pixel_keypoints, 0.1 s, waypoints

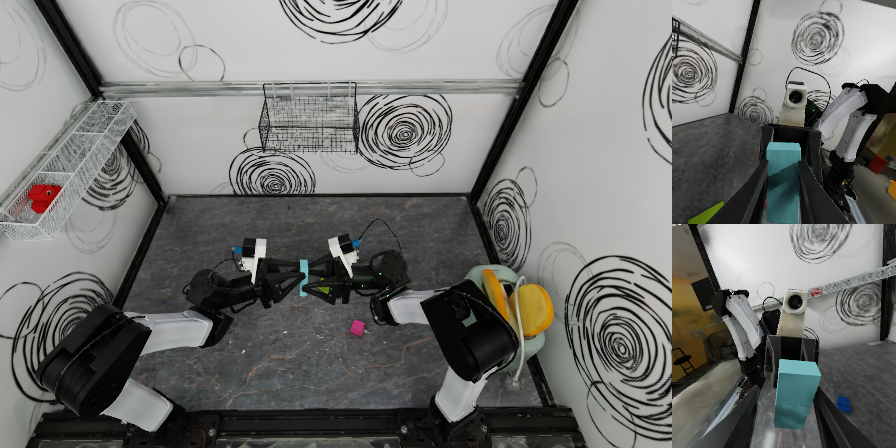R -63 120 728, -99 -1 -16, -13 -57 81, 56. L -81 106 724, 96 -29 0, 15 51 -85, 31. Camera 881, 1 -64 -77

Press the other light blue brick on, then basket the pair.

R523580509473604506470567515 L411591490463572506463563470
